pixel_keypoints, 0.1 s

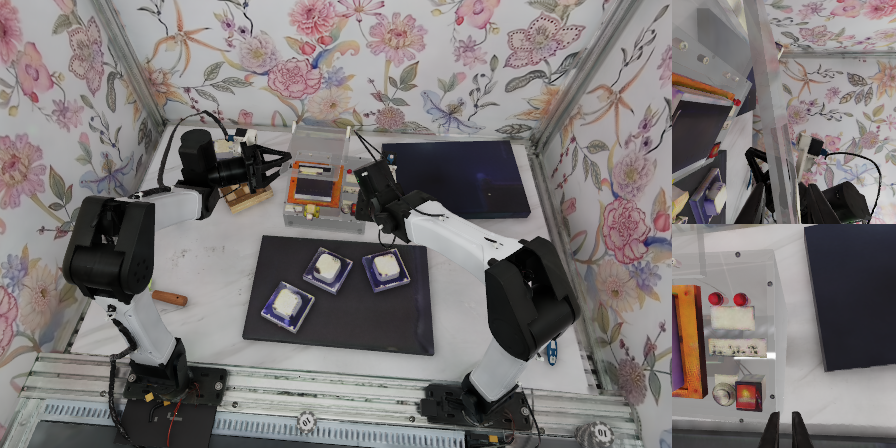R 90 -48 904, -4 -17 98, 99 14 6, 8. L -112 -137 867, 94 -23 26, 8 -57 -81, 29. Camera 865, 1 -55 -83

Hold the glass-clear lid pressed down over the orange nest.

R548479498535468499544470498 L396439528449414528449428524
